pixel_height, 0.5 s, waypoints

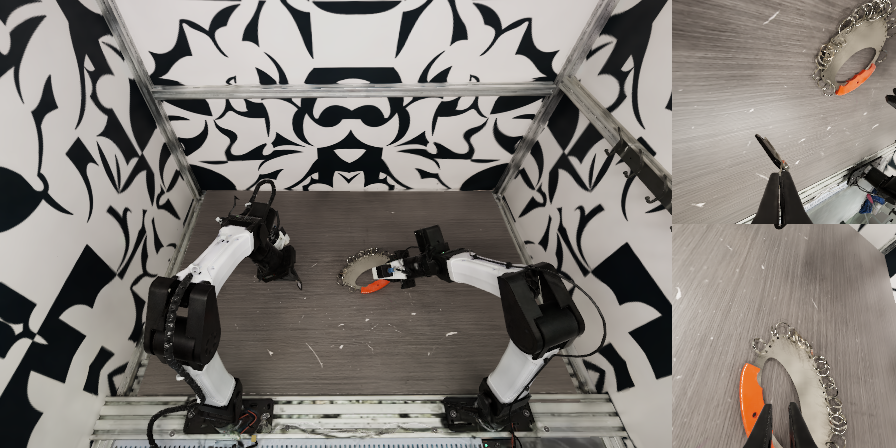R 130 813 470, -77 62 17, -17 -45 88, 13. L -111 770 436, 46 89 2, 88 -46 9, 3. Camera 899, 0 78 63, 100 -1 0

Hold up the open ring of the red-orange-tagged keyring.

R367277065503489495501 L285280125493515495497
